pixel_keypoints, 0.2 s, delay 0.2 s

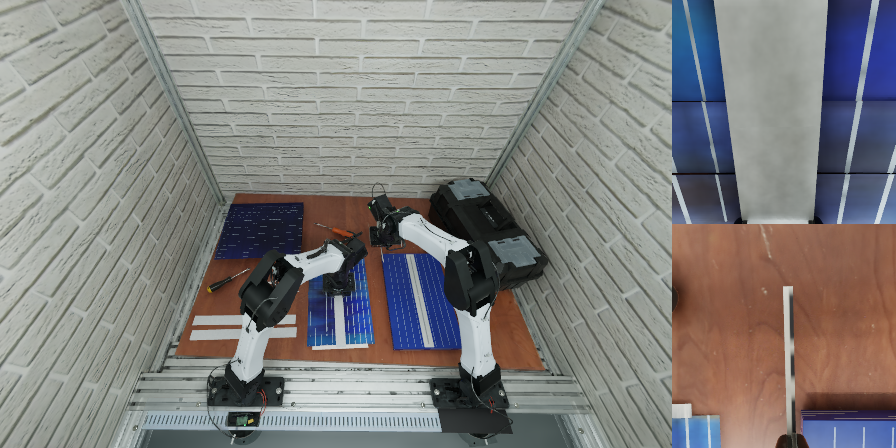R 162 63 977, -1 30 95, 100 -3 2, 3. L 8 239 919, -1 65 76, 100 -3 4, 28. Camera 878, 0 -64 -77

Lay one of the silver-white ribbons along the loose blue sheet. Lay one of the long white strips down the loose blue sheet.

R551513500542526500546526500 L503578500511604500493605500
